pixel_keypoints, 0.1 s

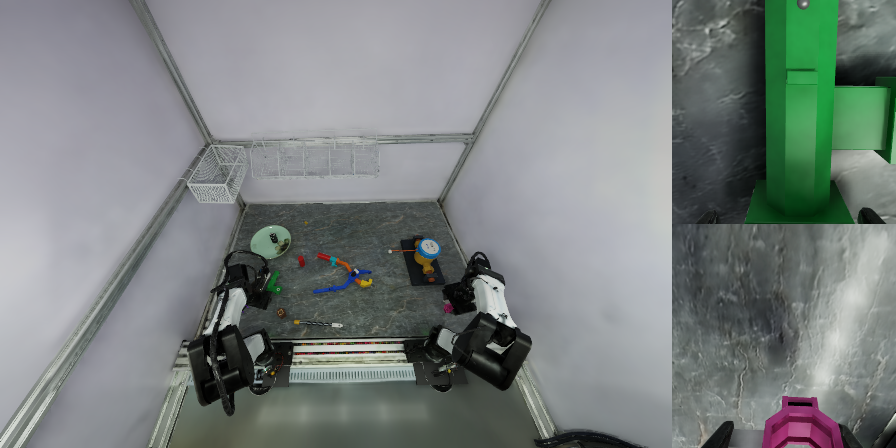R 437 312 801, 0 63 77, 22 75 -62, 47. L -304 307 862, 7 40 91, 97 20 -16, 62. Camera 889, -1 -62 -78

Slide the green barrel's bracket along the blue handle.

R630602492613614478616622512 L415608507438617504418607507
